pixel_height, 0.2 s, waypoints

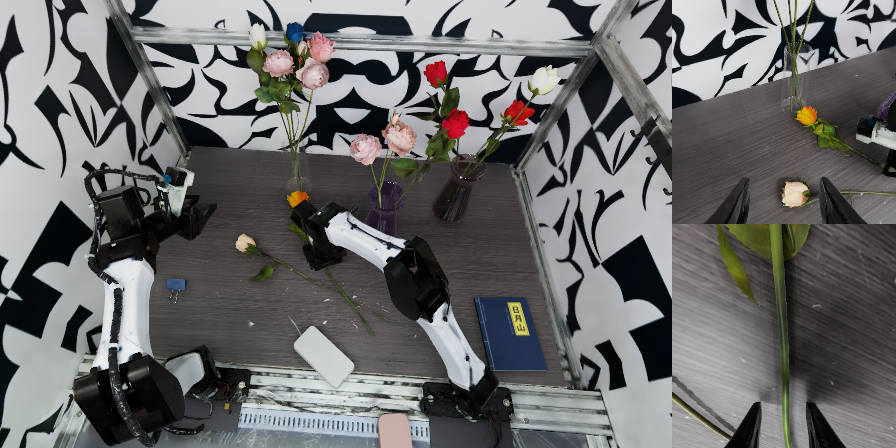R -28 907 448, -4 100 7, 91 1 41, 29. L -297 666 479, 44 42 79, 87 -1 -49, 46. Camera 928, 1 84 54, 100 -1 0

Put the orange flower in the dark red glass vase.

R323263015501500501499 L203203263501500500501
